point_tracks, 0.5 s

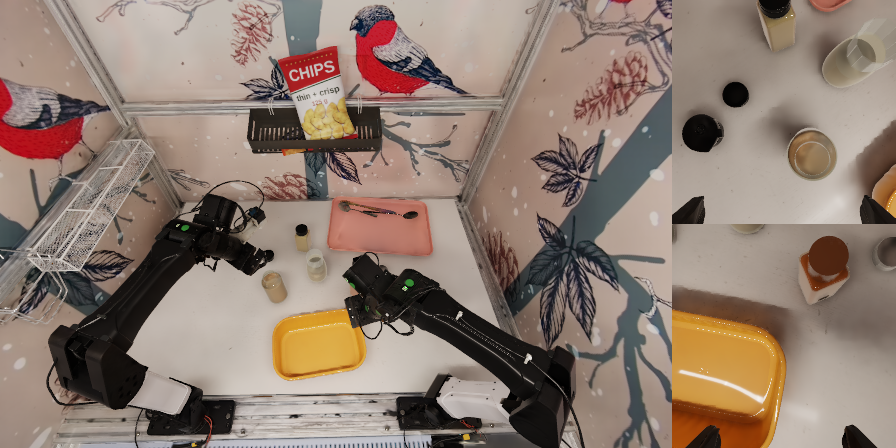R 73 208 744, -16 33 93, 95 -22 24, 64. L -225 81 808, 26 24 93, 81 46 -35, 83. Camera 883, -1 -65 -76
0: (380.1, 304.2, 0.633)
1: (349.8, 313.3, 0.734)
2: (381.1, 303.6, 0.754)
10: (224.4, 246.4, 0.696)
11: (265.7, 264.1, 0.790)
12: (238.3, 244.9, 0.826)

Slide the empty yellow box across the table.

0: (369.7, 312.8, 0.665)
1: (347.1, 326.3, 0.764)
2: (377.3, 320.3, 0.776)
10: (233.1, 229.0, 0.767)
11: (267.0, 252.5, 0.855)
12: (246.8, 234.0, 0.895)
